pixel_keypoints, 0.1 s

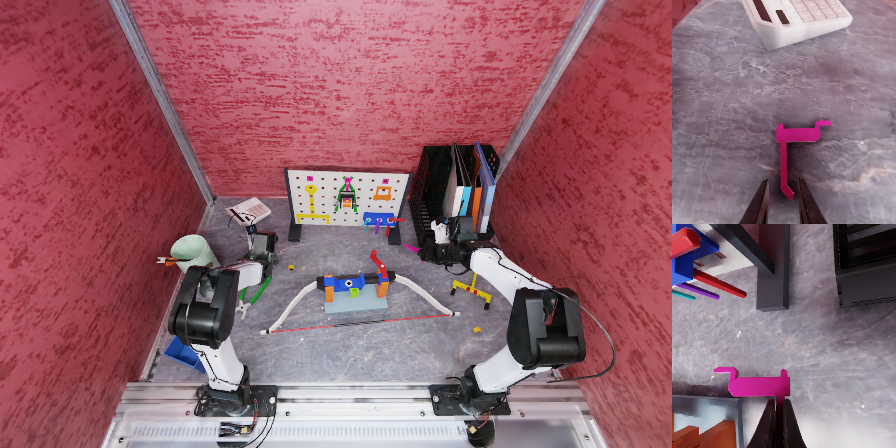R 285 97 924, -36 11 92, 91 26 32, 5. L -269 108 986, -31 -8 95, 91 -30 28, 23. Camera 879, 2 -63 -77

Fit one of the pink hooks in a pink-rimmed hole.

R609538474575540467579543465 L426556500431542501417550499
